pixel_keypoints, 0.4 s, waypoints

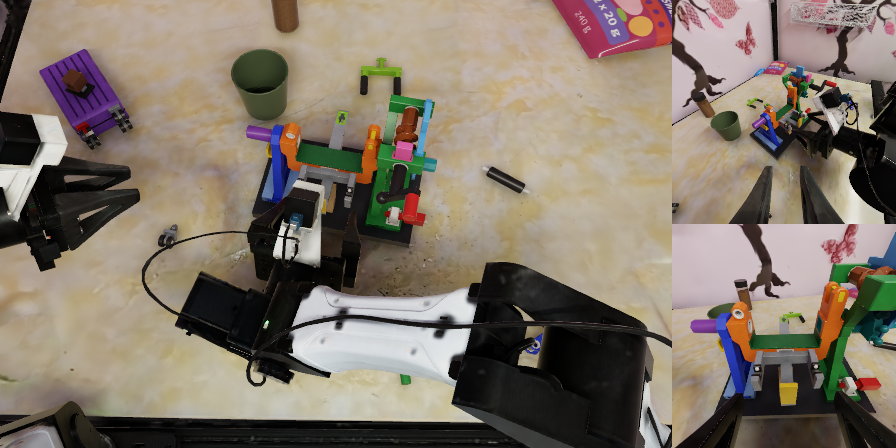R -24 -11 681, 22 -75 62, 97 21 -10, 82. L -213 -36 543, 85 -28 44, 46 81 -36, 25. Camera 712, -1 -41 -91

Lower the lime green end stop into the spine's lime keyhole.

R442557352436419377517440369 L149496500
